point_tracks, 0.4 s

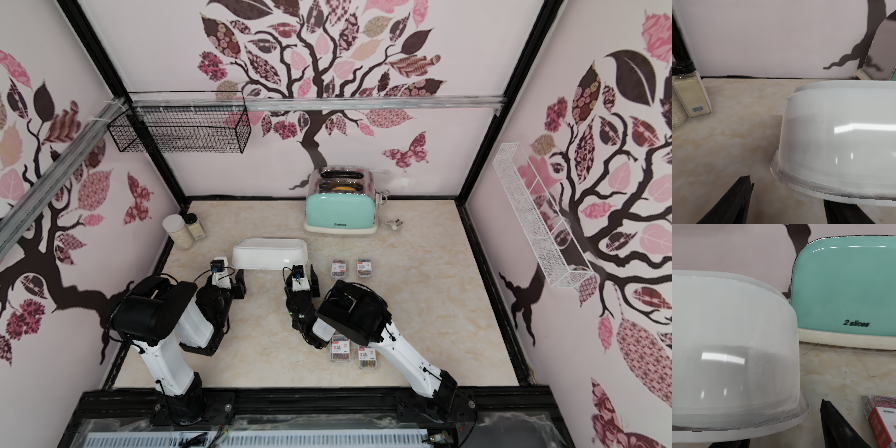R -105 146 969, -6 -73 68, 100 -8 -1, 50. L -325 146 939, -2 -61 79, 100 -1 1, 49. Camera 899, -1 -64 -77
0: (302.7, 302.8, 0.888)
1: (292.8, 270.0, 0.970)
2: (314.2, 268.2, 0.969)
10: (221.6, 301.8, 0.845)
11: (243.7, 270.4, 0.940)
12: (221.5, 270.7, 0.939)

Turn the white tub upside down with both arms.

0: (300.8, 314.2, 0.874)
1: (293.1, 281.6, 0.966)
2: (314.9, 281.2, 0.965)
10: (223.3, 310.4, 0.855)
11: (245.7, 281.7, 0.959)
12: (223.8, 282.2, 0.958)
